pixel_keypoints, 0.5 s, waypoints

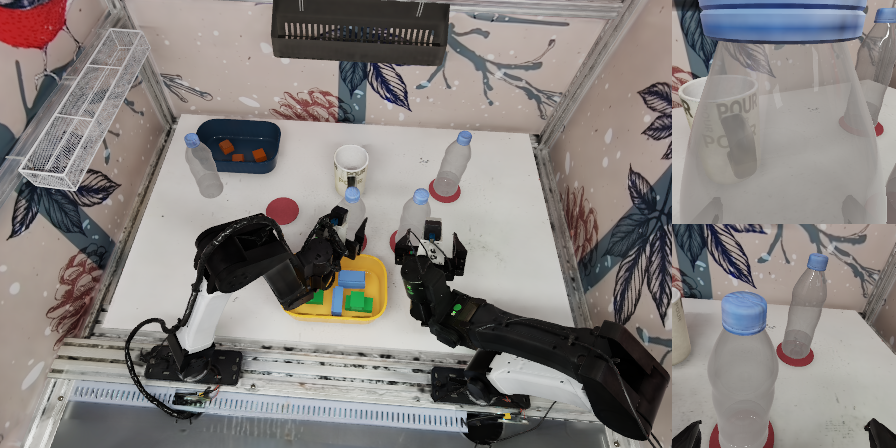R 204 28 888, 21 -71 67, 97 9 -22, 90. L 38 -16 992, 45 -73 51, 89 38 -23, 63. Camera 946, 1 -53 -85

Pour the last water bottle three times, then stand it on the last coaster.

R590587501567516502622524499 L493549502536504500495478506
